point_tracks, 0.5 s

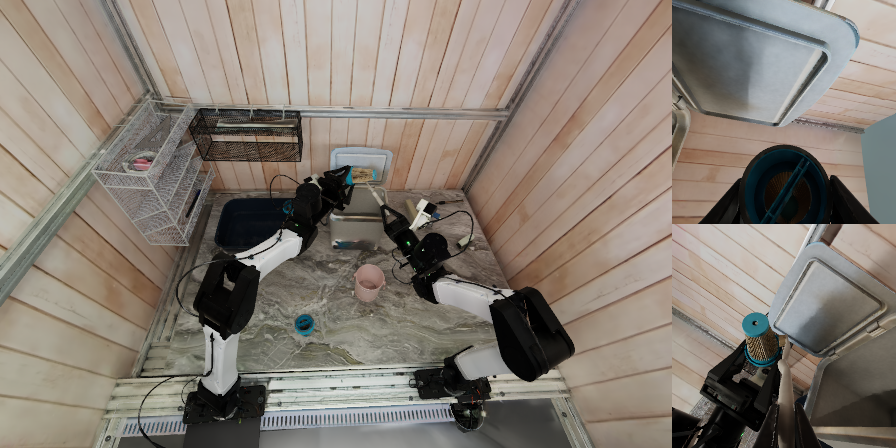R 141 -42 783, -47 -80 38, 36 22 91, 9. L 38 -140 807, 61 -68 40, -26 -66 -71, 56. Camera 865, 3 -62 -79
0: (408.8, 244.0, 0.737)
1: (384.0, 208.1, 0.770)
2: (386.0, 210.8, 0.796)
10: (323.1, 203.0, 0.759)
11: (345.8, 166.5, 0.780)
12: (351.5, 186.6, 0.834)

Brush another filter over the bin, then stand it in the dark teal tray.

0: (412.3, 242.6, 0.739)
1: (389.5, 206.4, 0.777)
2: (391.1, 208.4, 0.795)
10: (314.5, 200.2, 0.767)
11: (339.5, 170.1, 0.803)
12: (342.5, 179.5, 0.828)
